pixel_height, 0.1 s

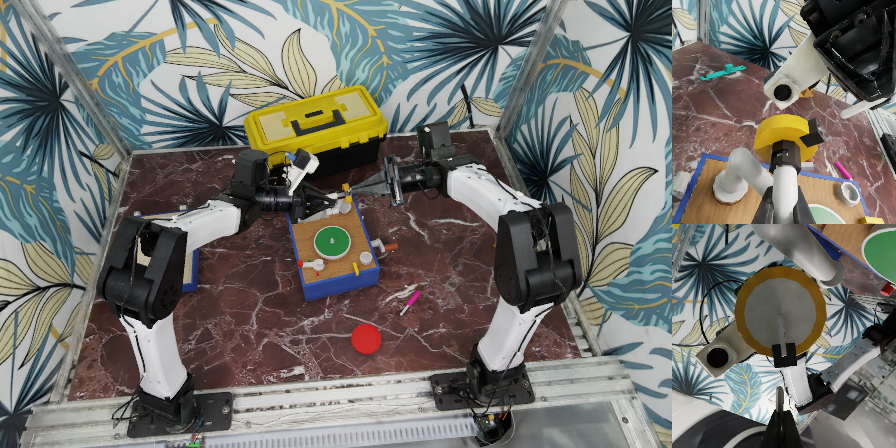R 32 639 505, -98 15 -10, 17 52 -84, 4. L -26 706 524, 96 25 14, 23 -37 -90, 13. Camera 882, -1 84 55, 100 1 0

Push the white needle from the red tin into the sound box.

R356190239503499502496 L329201176500500500487
